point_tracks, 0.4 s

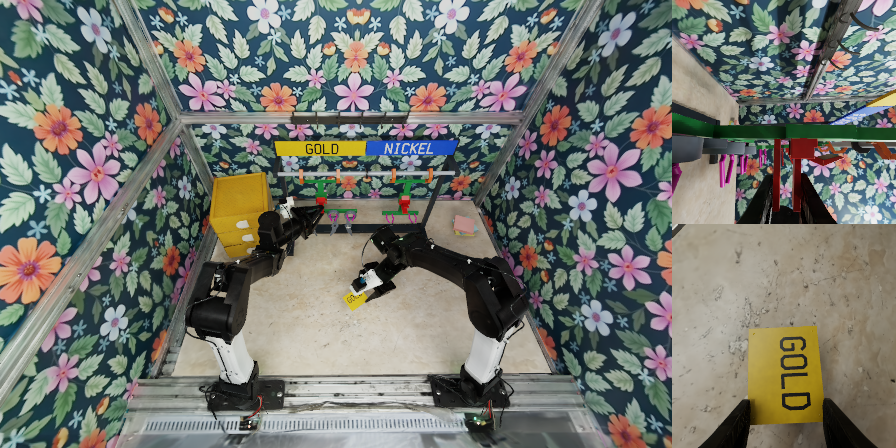R 88 215 861, -53 69 49, -52 -73 44, 51. L -49 -43 867, 76 -52 39, 0 -59 -81, 16. Camera 886, 0 -63 -77
0: (387.8, 269.2, 0.802)
1: (370.4, 301.9, 0.845)
2: (357.5, 283.0, 0.877)
10: (289.2, 230.8, 0.821)
11: (320.1, 206.8, 0.853)
12: (320.6, 214.0, 0.882)

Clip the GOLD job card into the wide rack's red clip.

0: (395.4, 262.3, 0.722)
1: (368.1, 284.9, 0.797)
2: (358.7, 264.1, 0.807)
10: (289.1, 230.7, 0.821)
11: (320.1, 208.3, 0.859)
12: (320.4, 212.7, 0.876)
